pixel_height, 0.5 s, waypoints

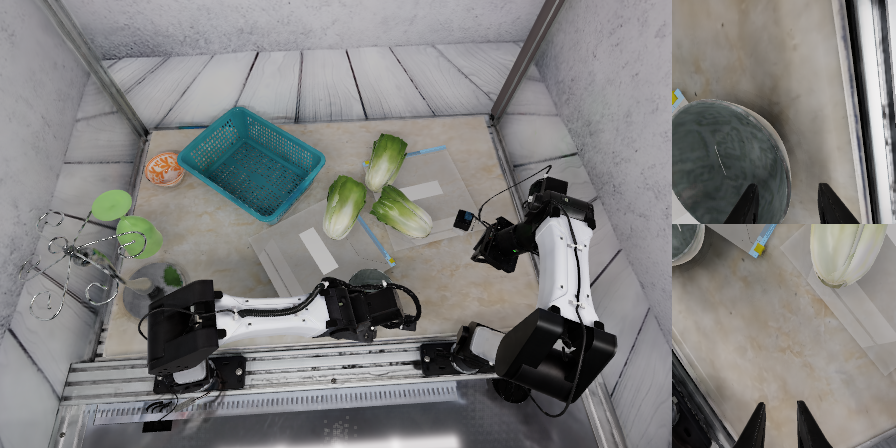R 319 747 316, -30 94 14, 44 0 90, 23. L 76 839 202, 29 92 26, -11 31 -95, 36. Camera 912, 0 89 46, 100 0 0

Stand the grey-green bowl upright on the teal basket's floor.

R478254164500500500501 L369314051499500501499
